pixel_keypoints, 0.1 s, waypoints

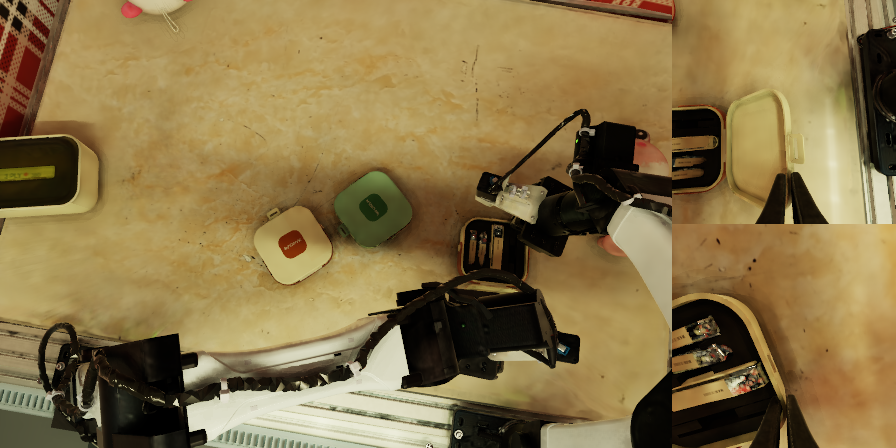R 296 -2 735, -16 11 98, 43 -89 17, 4. L 213 153 625, 55 24 80, -15 97 -19, 3. Camera 750, 0 -18 -98

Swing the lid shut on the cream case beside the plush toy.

R728487502679509503683494502 L624672502649699504655631505
